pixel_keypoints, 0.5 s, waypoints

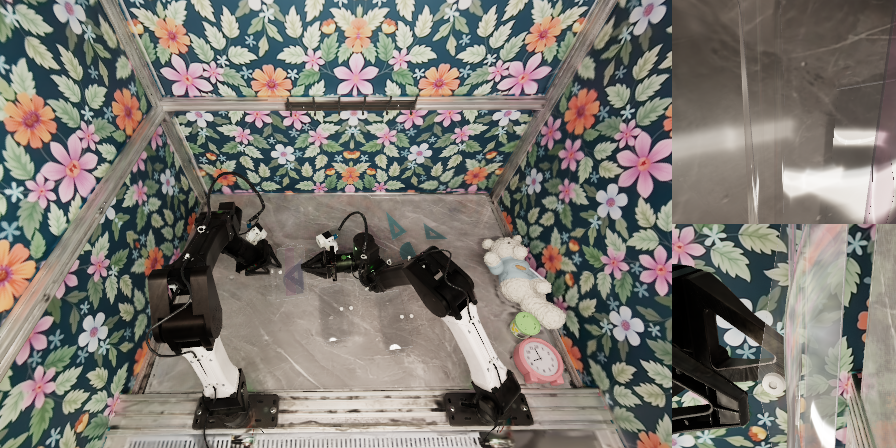R -89 125 902, -99 11 -5, 3 64 77, 9. L -181 126 882, 53 49 69, 84 -43 -35, 40. Camera 902, -1 -62 -78

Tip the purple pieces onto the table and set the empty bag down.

R510557500469561504470566496 L395546516436565512418578516
